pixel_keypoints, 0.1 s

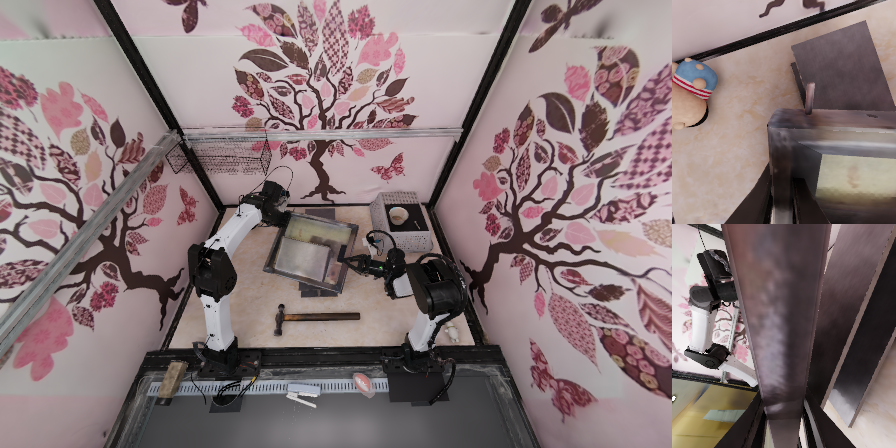R 42 143 858, -96 -17 22, 14 37 92, 33. L -218 -4 951, 13 24 96, 96 22 -19, 18. Camera 899, -1 -65 -76

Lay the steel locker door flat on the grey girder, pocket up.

R545556527513549529513552492 L439482509450498508446497503
